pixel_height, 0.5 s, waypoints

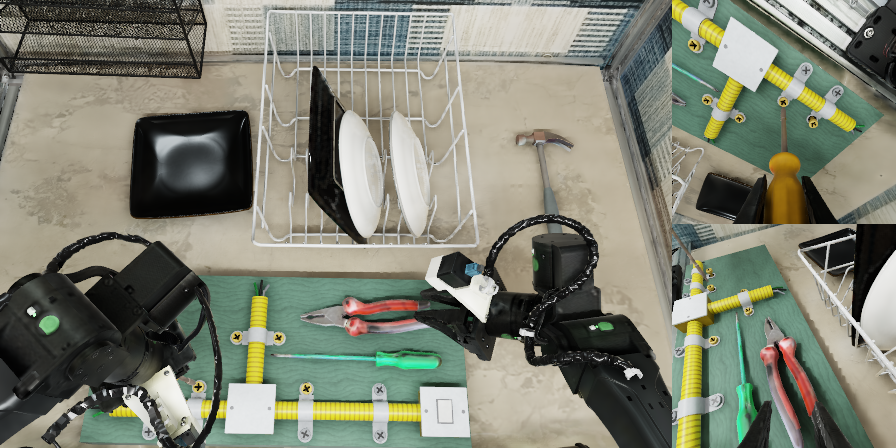R 140 737 219, -80 54 26, 36 9 93, 30. L -183 675 124, 5 100 6, -83 8 -55, 24. Camera 881, 2 91 42, 100 -2 0

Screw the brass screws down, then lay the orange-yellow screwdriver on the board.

R428306144500500500499 L162370212494410494476
